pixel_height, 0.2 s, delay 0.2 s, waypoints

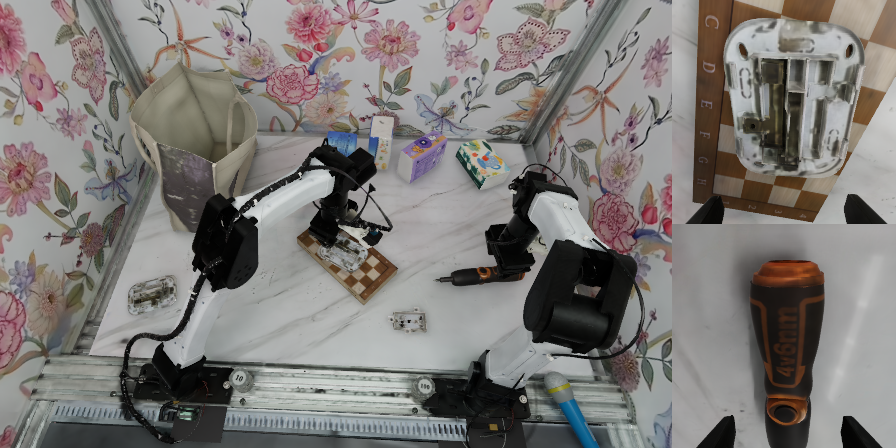R 376 780 411, 1 100 -1, 10 -1 -99, 61. L -3 770 486, -1 100 3, -51 2 -86, 68. Camera 859, 0 83 55, 100 0 0

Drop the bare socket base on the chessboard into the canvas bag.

R498263079500499501501 L334236088497502500501
